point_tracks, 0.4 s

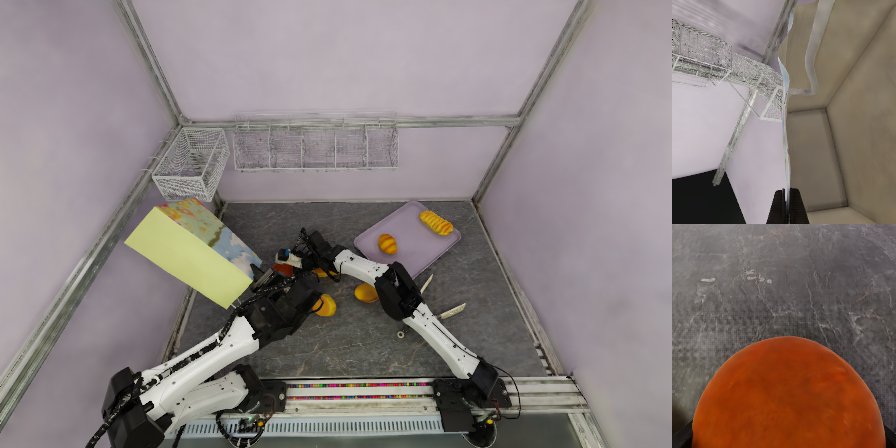R -183 182 998, -84 42 35, -11 -76 64, 87. L -210 116 703, -62 -55 56, -68 73 -4, 3. Camera 900, 0 -64 -77
0: (312.3, 261.9, 0.956)
1: (285.6, 287.3, 0.964)
2: (285.9, 261.6, 1.033)
10: (277.5, 302.5, 0.636)
11: (251.1, 272.4, 0.702)
12: (257.2, 265.9, 0.703)

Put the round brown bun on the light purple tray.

0: (327.5, 254.4, 0.889)
1: (297.1, 276.5, 0.914)
2: (303.0, 252.0, 0.983)
10: (277.3, 302.5, 0.636)
11: (251.4, 272.0, 0.702)
12: (256.9, 266.3, 0.703)
